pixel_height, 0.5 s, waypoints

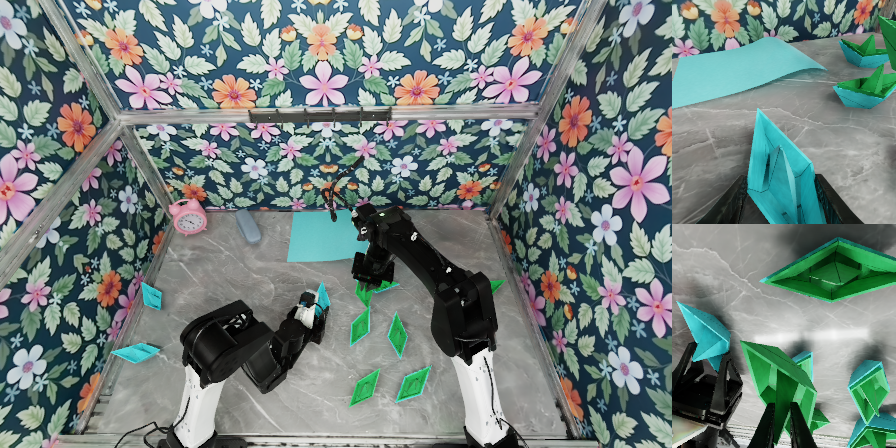R 52 784 449, -21 97 -10, 96 19 -21, 10. L -77 872 437, 39 30 87, 91 0 -41, 49. Camera 910, -2 76 65, 100 3 0

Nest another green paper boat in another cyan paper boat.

R356284126503509501499 L324310034502508499499
